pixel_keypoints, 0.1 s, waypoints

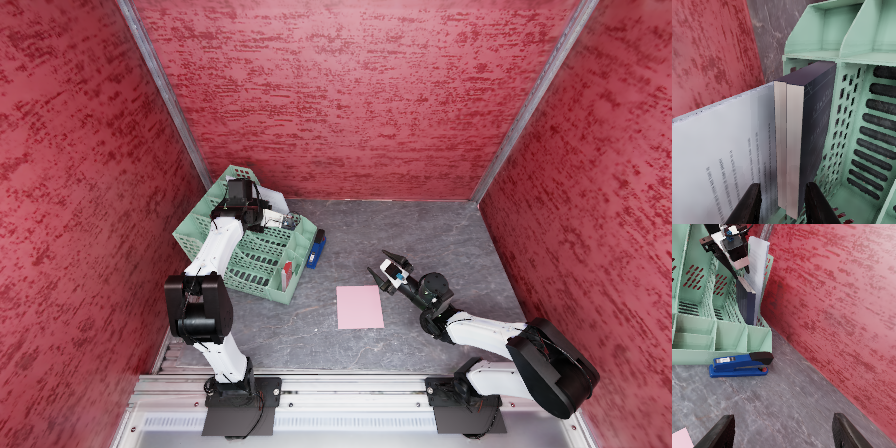R 128 114 809, -69 -56 47, 65 -76 5, 61. L -230 -33 912, 18 -8 98, -20 97 11, 27. Camera 894, 1 -64 -77

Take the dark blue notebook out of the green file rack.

R575597500535570501550543500 L415490509431495507434479508
